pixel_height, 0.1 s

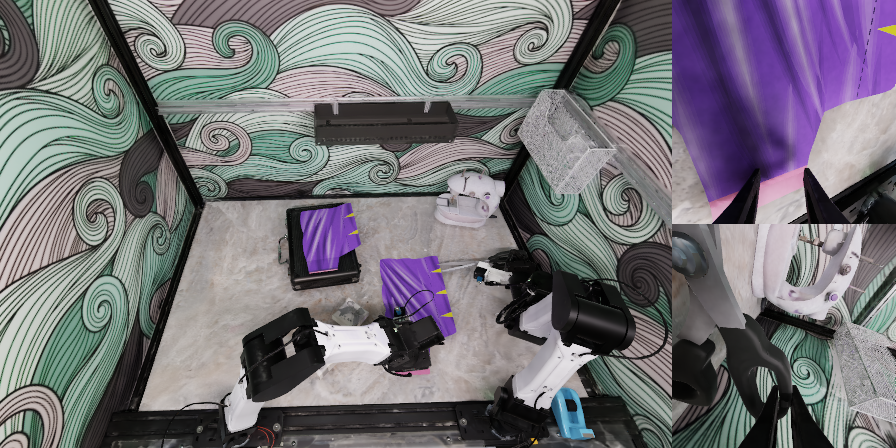R 509 779 529, 21 12 97, -23 -96 17, 10. L 196 862 260, 40 91 13, 91 -41 1, 37. Camera 884, -1 77 64, 100 1 0

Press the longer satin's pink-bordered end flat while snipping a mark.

R510257097498499505490 L414364012496502500499
